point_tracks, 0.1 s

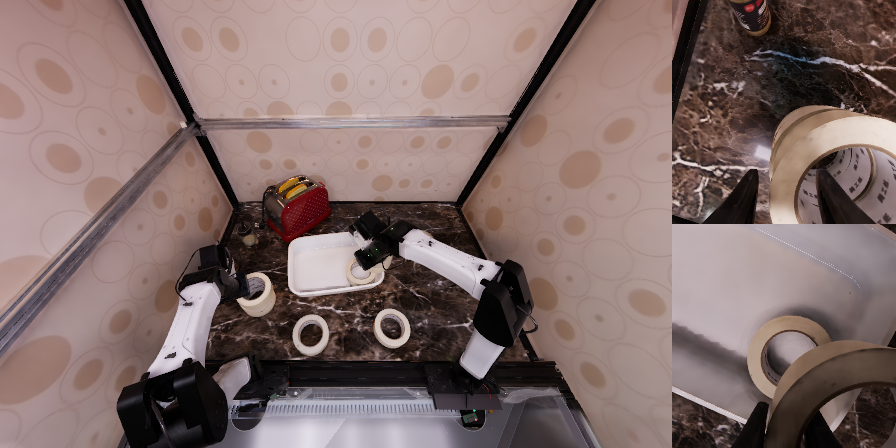R 98 127 752, -19 39 90, 83 -42 36, 23. L -322 219 711, -11 37 92, 94 -27 22, 45. Camera 797, 0 -64 -77
0: (376.7, 250.7, 0.644)
1: (359.4, 263.4, 0.744)
2: (369.1, 257.4, 0.760)
10: (225.0, 287.1, 0.601)
11: (248.4, 287.3, 0.719)
12: (227.9, 294.1, 0.704)

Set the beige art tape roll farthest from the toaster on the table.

0: (399.0, 252.2, 0.655)
1: (382.3, 262.5, 0.761)
2: (388.8, 259.8, 0.768)
10: (231.7, 275.3, 0.568)
11: (256.1, 278.1, 0.685)
12: (234.6, 282.9, 0.674)
